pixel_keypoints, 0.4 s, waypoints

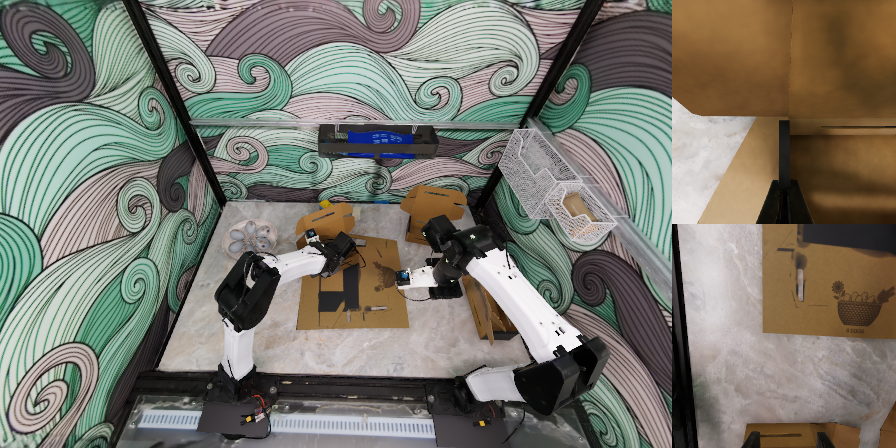R 260 176 733, 0 57 82, -5 -82 57, 39. L -67 131 964, -27 7 96, 89 -36 28, 6. Camera 882, -1 -65 -76

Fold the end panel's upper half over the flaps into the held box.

R639561465619606474619570476 L488557508480552504477555506
